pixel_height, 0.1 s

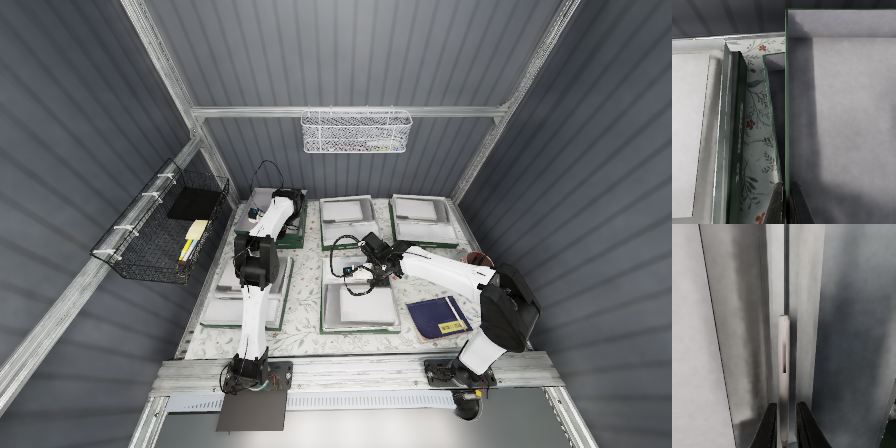R 128 720 333, -11 97 21, -4 -21 98, 12. L -274 685 506, -64 77 5, 7 0 100, 2. Camera 798, 0 78 63, 100 1 0

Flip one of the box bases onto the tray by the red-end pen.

R375274125496513517499 L269234116500500500498
